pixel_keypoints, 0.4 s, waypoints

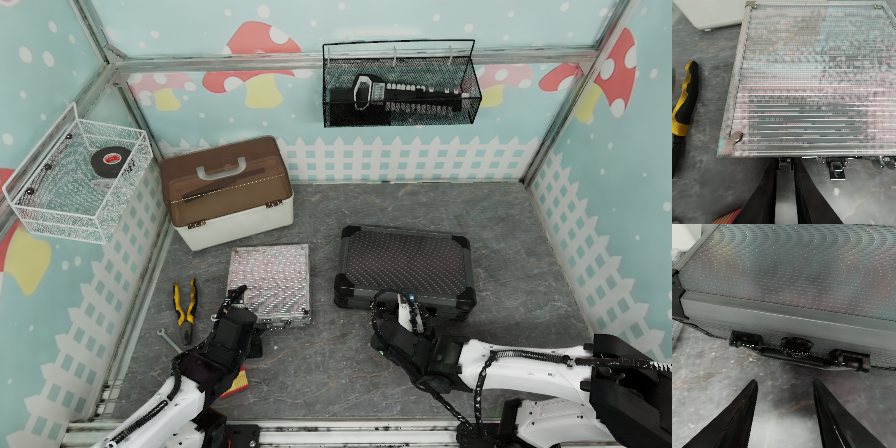R 148 232 851, -5 -16 99, 100 -5 4, 53. L -211 245 875, -3 -10 99, 100 -5 3, 14. Camera 883, -1 -62 -78

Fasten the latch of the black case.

R576673517552638517580638512 L398689500415655500406657500
